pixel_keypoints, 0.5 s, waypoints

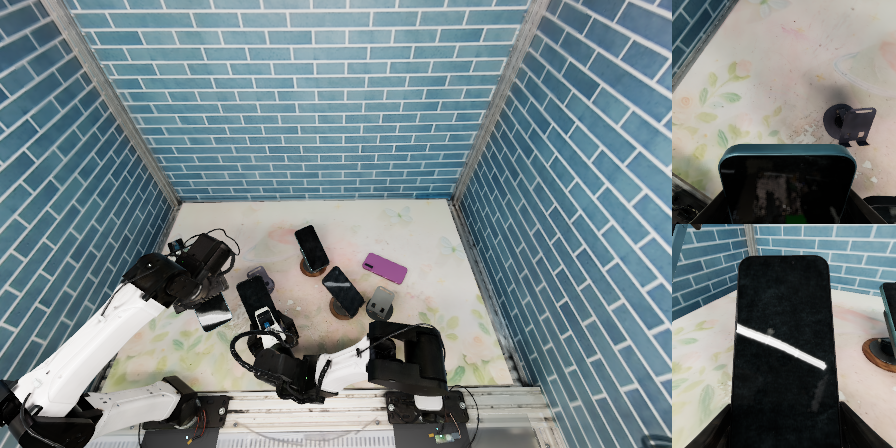R -185 259 779, -48 -48 73, 87 -38 32, 71. L -329 157 722, -28 22 94, 85 -41 35, 71. Camera 884, -1 -65 -76

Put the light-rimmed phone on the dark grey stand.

R450709524421664523449643519 L359594500383583498350607503
